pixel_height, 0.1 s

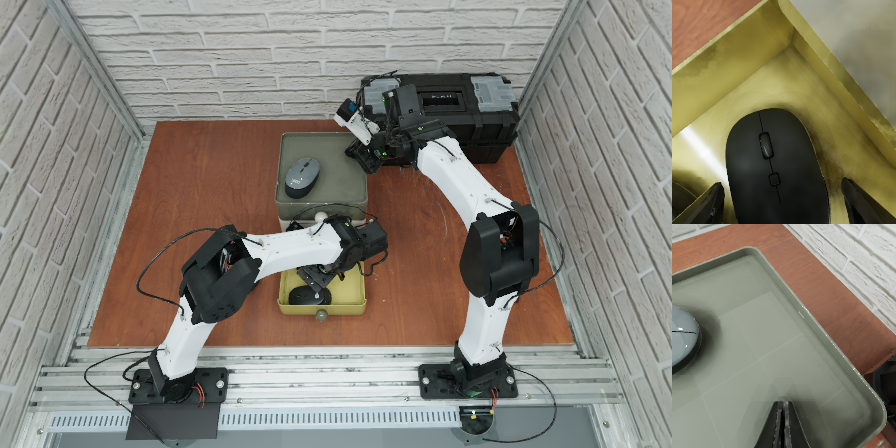R 23 686 597, -63 65 42, 54 -3 84, 0. L -57 871 403, -32 89 32, 64 -5 77, 80. Camera 908, -1 86 51, 100 2 0

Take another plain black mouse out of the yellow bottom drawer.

R349157211495498500500 L318265035500500500501
